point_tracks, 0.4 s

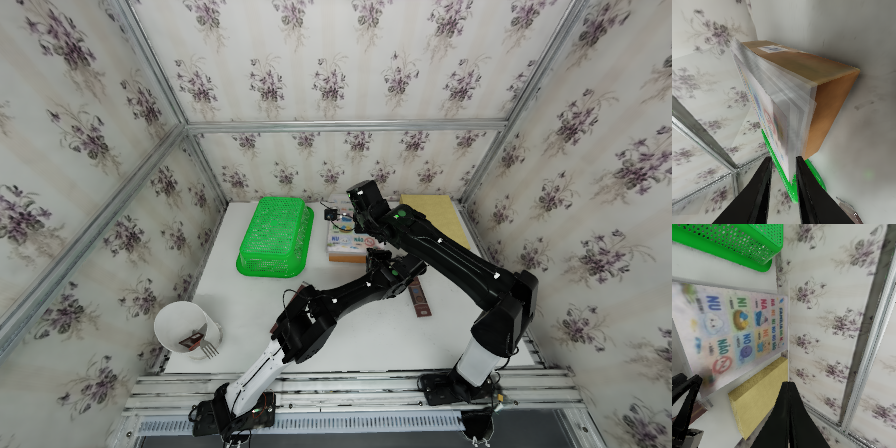R 77 -44 709, -8 -25 97, 2 -97 -24, 2. L 115 103 798, -27 -35 90, -5 94 35, 23. Camera 786, 0 -65 -76
0: (369.7, 218.3, 0.593)
1: (361.0, 213.1, 0.711)
2: (361.4, 206.1, 0.706)
10: (385.5, 272.4, 0.691)
11: (368.8, 259.2, 0.806)
12: (370.1, 248.1, 0.791)

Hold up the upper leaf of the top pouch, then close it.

0: (369.7, 218.2, 0.593)
1: (361.0, 212.8, 0.711)
2: (361.3, 206.4, 0.706)
10: (387.0, 275.1, 0.668)
11: (370.3, 261.0, 0.784)
12: (371.6, 249.4, 0.769)
